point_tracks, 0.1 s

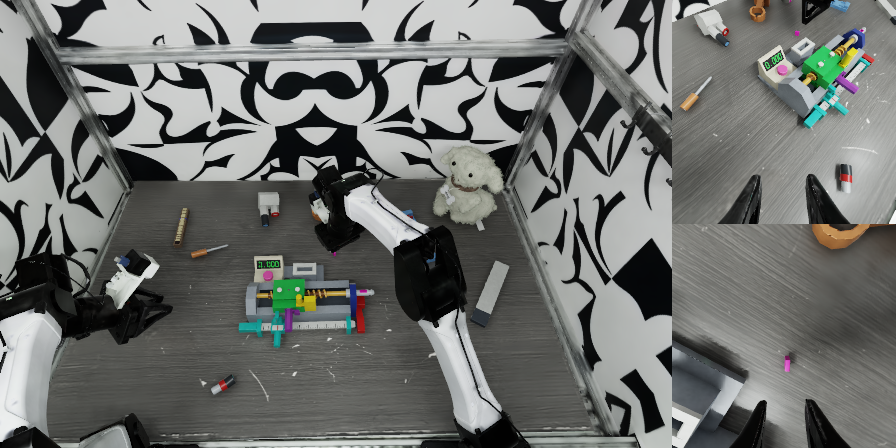R 0 51 994, -10 46 88, 84 -44 32, 27. L -330 152 753, 57 3 82, 71 49 -51, 29. Camera 861, 0 -64 -77
0: (341.3, 221.8, 0.888)
1: (328.1, 248.7, 0.986)
2: (344.0, 240.1, 1.001)
10: (91.9, 315.0, 0.654)
11: (166.7, 312.7, 0.740)
12: (154.0, 297.2, 0.765)

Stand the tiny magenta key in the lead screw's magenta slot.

0: (341.3, 221.8, 0.888)
1: (328.1, 248.7, 0.986)
2: (343.9, 240.0, 1.001)
10: (88.6, 313.5, 0.653)
11: (165.0, 307.0, 0.738)
12: (152.4, 289.4, 0.761)
